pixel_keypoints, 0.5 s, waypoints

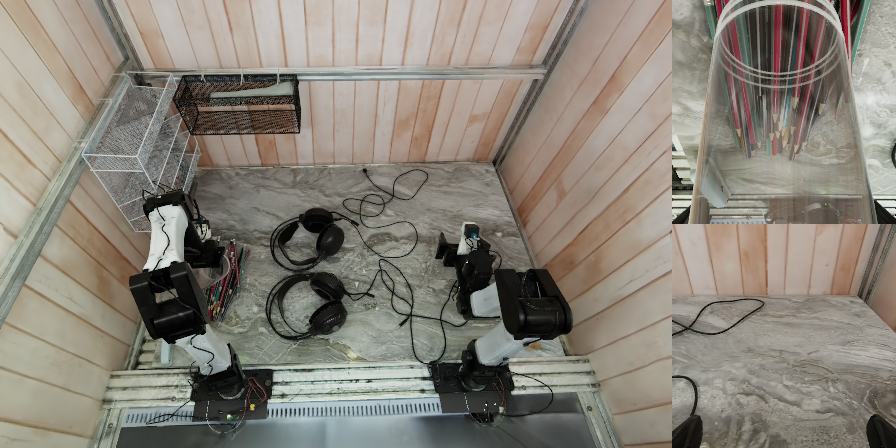R 359 38 1053, 7 -68 73, 100 3 -6, 94. L -350 127 949, 3 69 73, 100 -6 2, 87. Camera 986, 0 -57 -82

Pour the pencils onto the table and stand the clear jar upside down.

R630567500 L368526504399568506363571503
